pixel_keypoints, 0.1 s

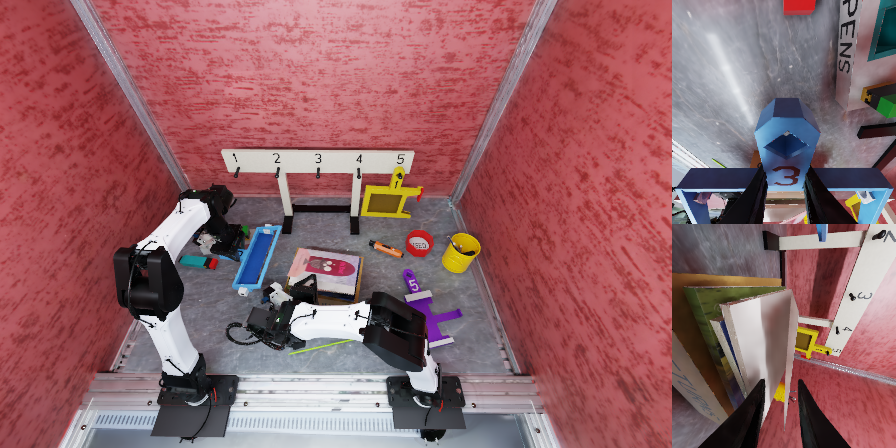R -67 168 797, 24 -52 82, 2 -84 -54, 30. L -310 95 886, 17 64 75, 16 -77 62, 34. Camera 881, 0 -63 -77

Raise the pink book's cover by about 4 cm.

R463629502478591505478569499 L386510500405541488402548512
